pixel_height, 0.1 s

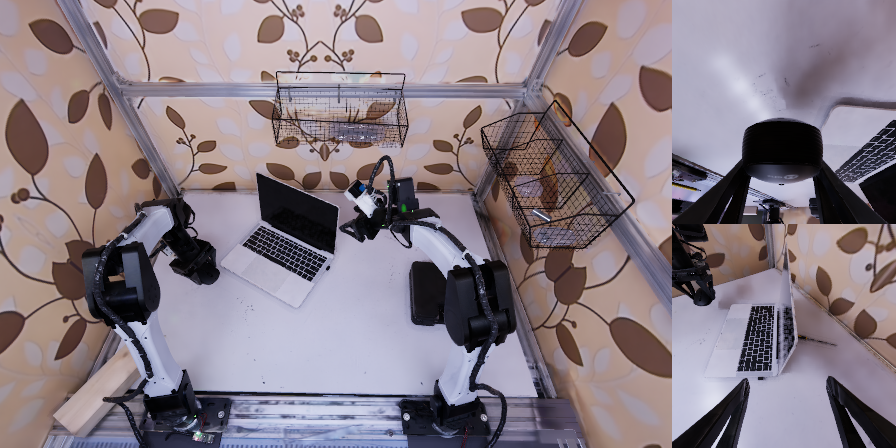R 36 693 583, -73 52 44, 52 2 86, 76. L -385 811 482, 19 98 -10, 43 1 90, 57. Camera 888, -1 77 63, 100 1 0

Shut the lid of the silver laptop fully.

R350218199501500501501 L205273076500500500460
